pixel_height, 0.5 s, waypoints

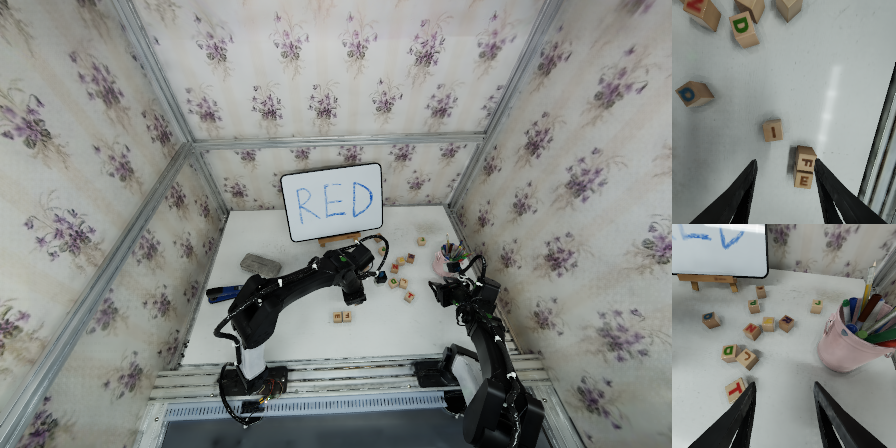R 360 794 419, -27 51 82, 95 1 30, 53. L 72 802 374, 30 95 7, 19 1 -98, 52. Camera 910, 0 76 66, 100 0 0

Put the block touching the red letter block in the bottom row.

R439282116500500500499 L358294079496487507501
